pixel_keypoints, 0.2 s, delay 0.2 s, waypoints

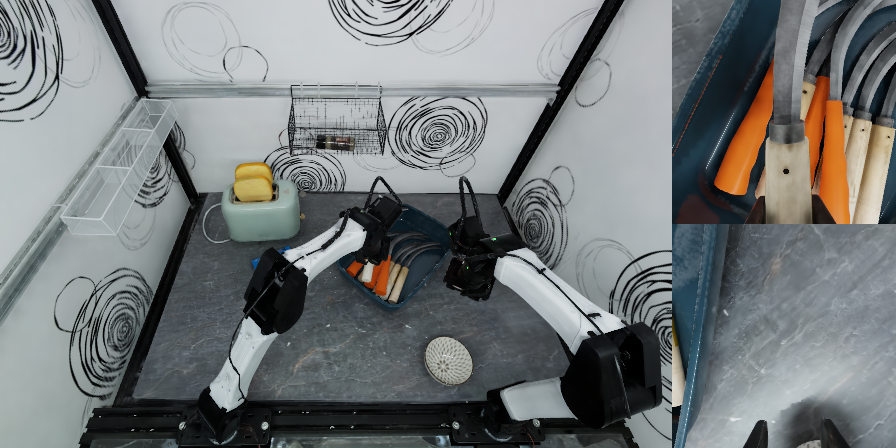R 316 161 821, 12 44 89, 87 38 -30, 31. L 101 84 933, 15 31 94, 97 15 -20, 22. Camera 872, 1 -65 -76

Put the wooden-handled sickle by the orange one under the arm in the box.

R636572502612587503635603500 L539539560545554554539553550
